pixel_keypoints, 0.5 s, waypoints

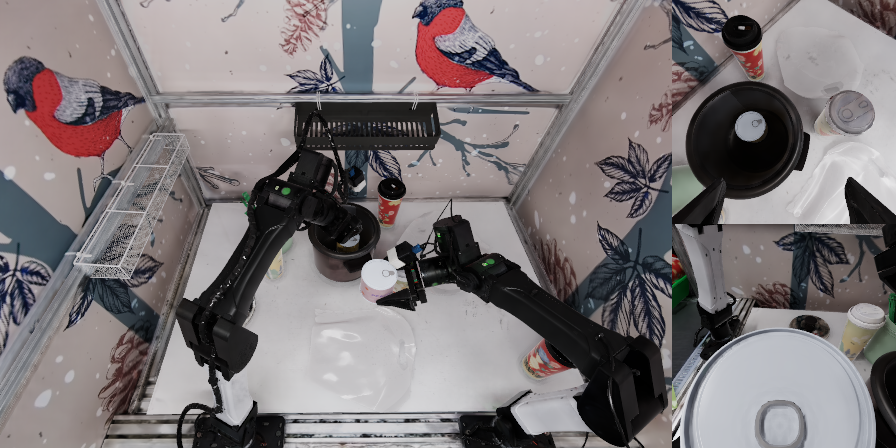R 94 131 711, -94 27 19, -9 -76 64, 74. L 22 -10 773, 51 17 84, 65 57 -50, 80. Camera 908, 0 -63 -77

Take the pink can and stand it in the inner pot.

R598570500545607519542575482 L469526359522581318514523341
